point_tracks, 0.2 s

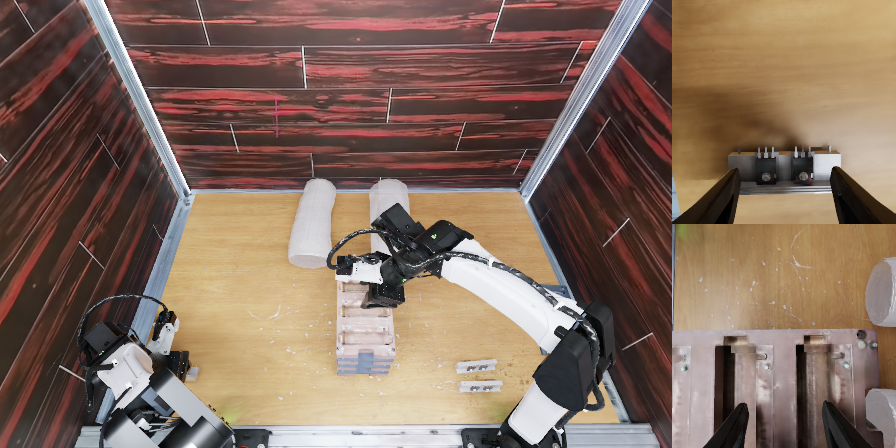R 65 149 773, -49 53 70, 2 -79 61, 51. L -376 329 828, 2 36 93, 100 2 -3, 61. Camera 890, -1 -63 -78
0: (400.6, 268.5, 0.689)
1: (366.9, 308.3, 0.751)
2: (365.9, 278.4, 0.795)
10: (146.6, 367.1, 0.716)
11: (190.7, 366.7, 0.827)
12: (156.2, 365.8, 0.830)

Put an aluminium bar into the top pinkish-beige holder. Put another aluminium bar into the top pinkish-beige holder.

0: (400.1, 265.8, 0.683)
1: (366.9, 308.3, 0.741)
2: (365.5, 278.6, 0.787)
10: (146.7, 367.3, 0.716)
11: (191.0, 366.8, 0.827)
12: (156.1, 365.8, 0.830)
